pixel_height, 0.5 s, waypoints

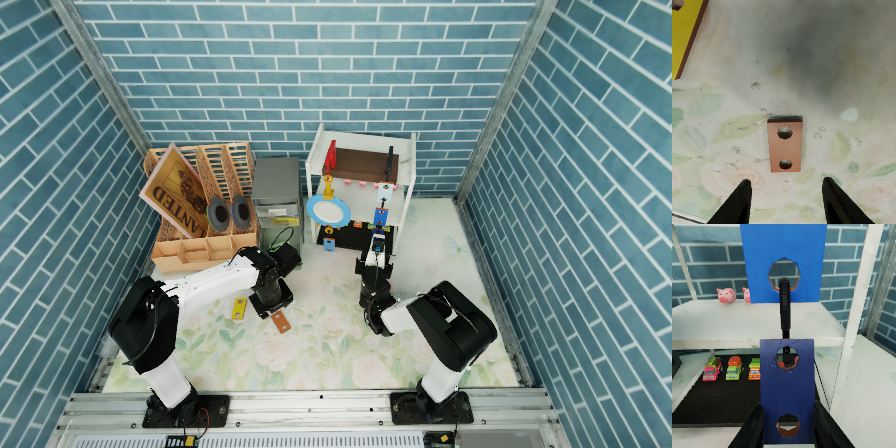R 122 732 522, 17 4 98, 99 0 -17, 34. L -168 826 364, 0 100 0, 81 0 58, 51. Camera 894, 0 77 64, 100 -1 0

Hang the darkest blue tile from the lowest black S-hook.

R376246160500500499496 L276310068500500500501
